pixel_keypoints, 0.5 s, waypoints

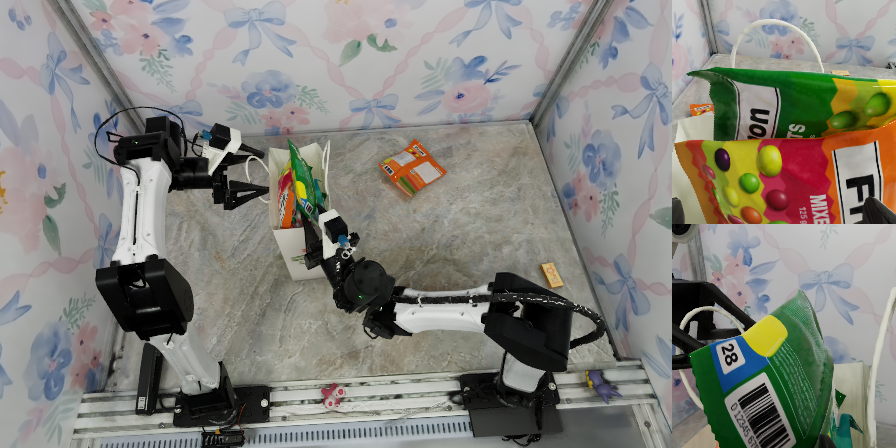R -44 -18 783, -46 -85 26, 88 -39 26, 32. L -147 -99 797, 95 -5 29, 19 85 -49, 83. Camera 970, -2 -49 -87

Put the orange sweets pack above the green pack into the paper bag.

R554609371505534419535514417 L359423499427454501423394498
